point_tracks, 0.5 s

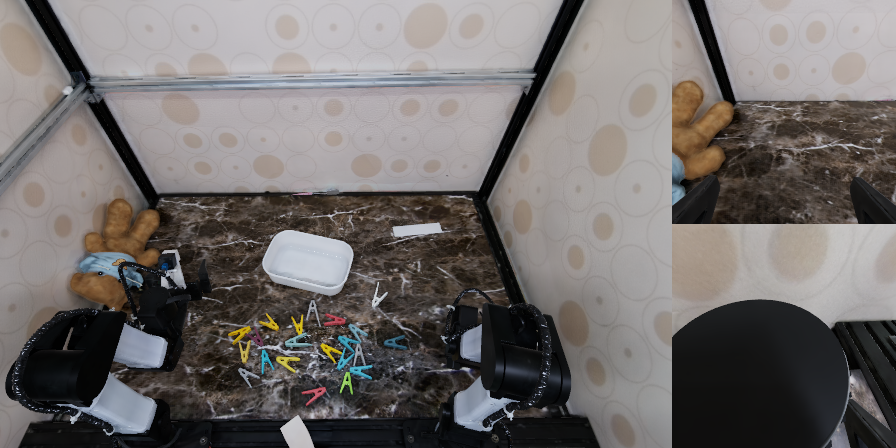R 435 340 818, 92 32 24, -8 74 -67, 88. L -386 106 886, -14 -67 73, 99 -5 15, 92. Camera 883, 0 -64 -77
0: (479.3, 357.2, 0.790)
1: (515.2, 346.4, 0.855)
2: (528.1, 393.4, 0.782)
10: (174.6, 305.4, 0.798)
11: (207.1, 264.3, 0.894)
12: (160.5, 267.1, 0.877)

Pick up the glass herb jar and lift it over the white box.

0: (480.2, 355.3, 0.792)
1: (516.2, 343.0, 0.856)
2: (528.9, 390.0, 0.786)
